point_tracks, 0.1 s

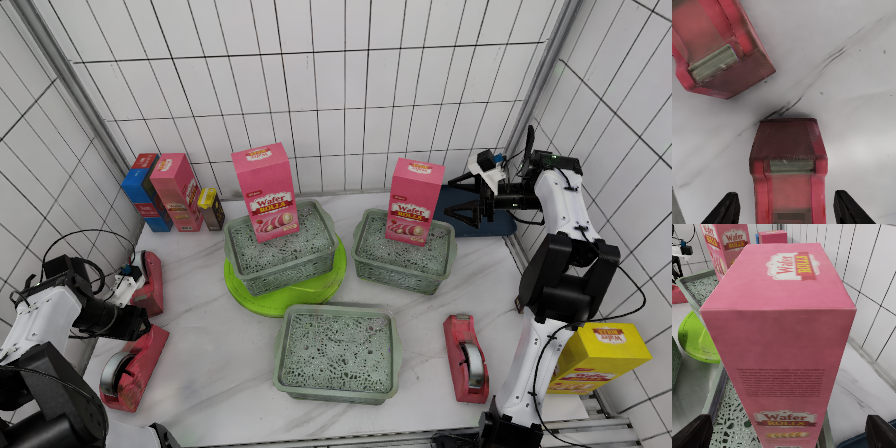R 264 -61 796, -91 -2 42, 31 -71 63, 92. L -448 227 774, 5 44 90, 99 10 -11, 57. Camera 818, -2 -66 -75
0: (511.1, 196.3, 0.745)
1: (449.6, 214.0, 0.761)
2: (454.5, 181.5, 0.831)
10: (97.5, 315.5, 0.666)
11: (149.7, 329.0, 0.770)
12: (117.6, 324.5, 0.778)

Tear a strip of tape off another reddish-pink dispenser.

0: (511.3, 195.4, 0.742)
1: (449.6, 213.2, 0.757)
2: (454.4, 180.8, 0.828)
10: (100.1, 318.5, 0.670)
11: (151.7, 332.0, 0.773)
12: (119.7, 328.2, 0.781)
